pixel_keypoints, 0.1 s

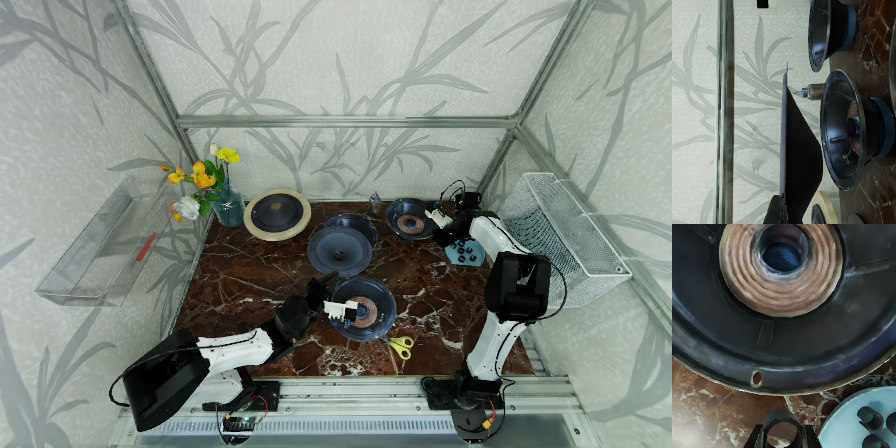R 362 48 982, -16 23 96, 86 -44 25, 23. L -4 150 786, 54 -60 59, -5 68 73, 2. Camera 890, 0 -64 -77

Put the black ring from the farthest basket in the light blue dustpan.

R627520493610527504619525490 L474627500498580496499576504
